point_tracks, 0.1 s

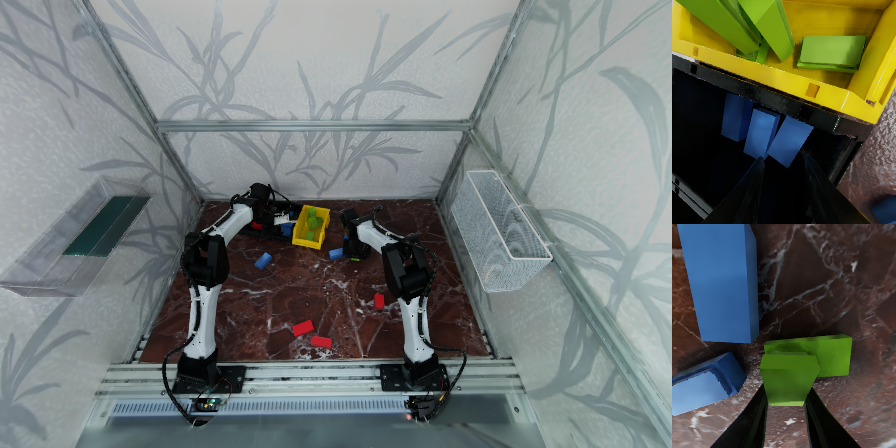R 79 131 1008, 1 51 86, 99 8 -6, 31. L -234 13 1053, 30 31 90, 14 92 -37, 42. Camera 881, 0 -63 -77
0: (357.5, 243.4, 0.904)
1: (349.3, 256.1, 1.009)
2: (362.1, 257.2, 1.006)
10: (263.9, 217.5, 0.945)
11: (280.3, 234.2, 1.042)
12: (279.5, 220.4, 1.065)

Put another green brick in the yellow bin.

0: (358.1, 241.9, 0.889)
1: (353.7, 255.4, 0.992)
2: (358.8, 255.9, 0.991)
10: (263.1, 215.4, 0.929)
11: (279.9, 232.1, 1.027)
12: (279.0, 218.0, 1.049)
